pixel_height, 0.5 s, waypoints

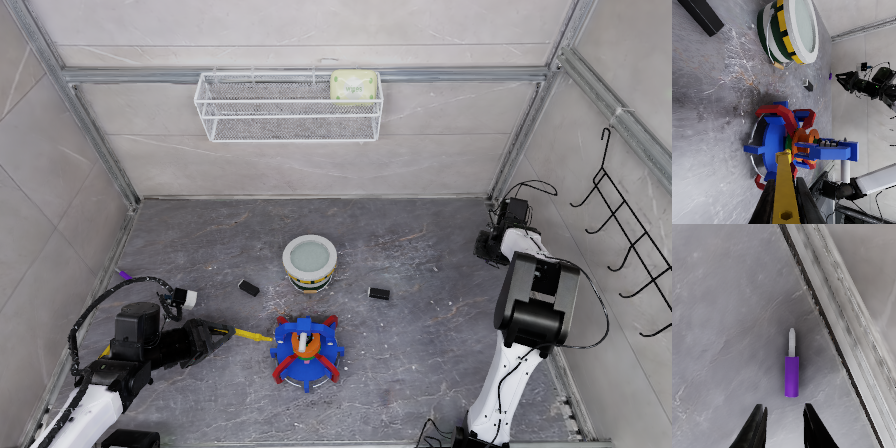R 421 834 616, 18 86 47, 93 1 -37, 27. L -225 753 346, 72 49 49, 55 -84 2, 11. Camera 885, 0 76 65, 100 0 0

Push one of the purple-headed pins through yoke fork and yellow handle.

R489256014499501499501 L227333132500500500489
